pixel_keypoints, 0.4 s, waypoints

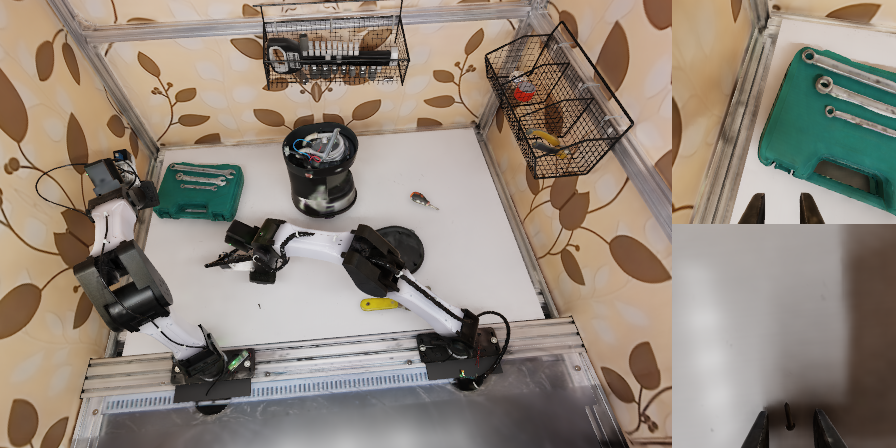R -206 144 1017, -26 49 83, 0 -86 51, 26. L -507 -82 975, -17 -21 96, 97 -23 13, 19. Camera 956, -2 -52 -86

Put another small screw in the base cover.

R430550500425582506427572494 L294465500317453500305457501
